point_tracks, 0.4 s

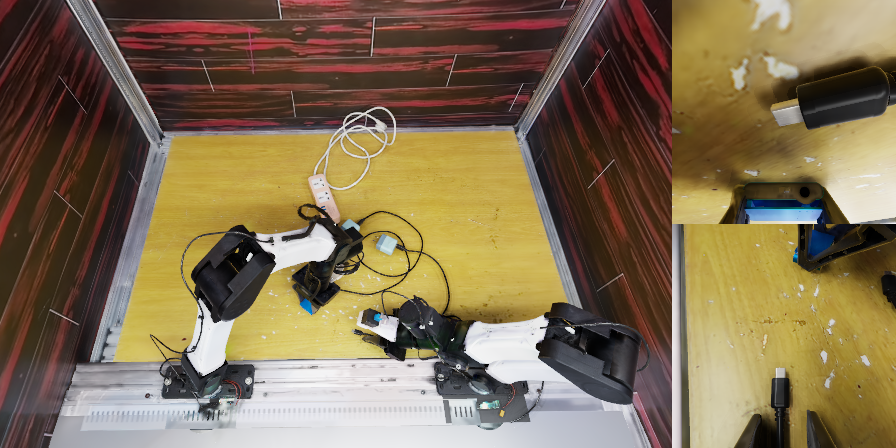R 79 258 933, -74 15 65, 26 -83 48, 28. L -65 196 970, -22 70 68, 76 56 -34, 40. Camera 951, -1 -50 -86
0: (413.8, 335.4, 0.855)
1: (367.1, 343.4, 0.922)
2: (371.6, 323.7, 0.945)
10: (319.0, 273.7, 0.889)
11: (318.5, 311.7, 0.960)
12: (300.7, 296.4, 0.980)

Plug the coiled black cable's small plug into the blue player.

0: (414.4, 335.2, 0.851)
1: (366.5, 342.3, 0.916)
2: (371.0, 322.6, 0.938)
10: (319.0, 273.7, 0.889)
11: (312.5, 306.5, 0.966)
12: (306.5, 301.4, 0.973)
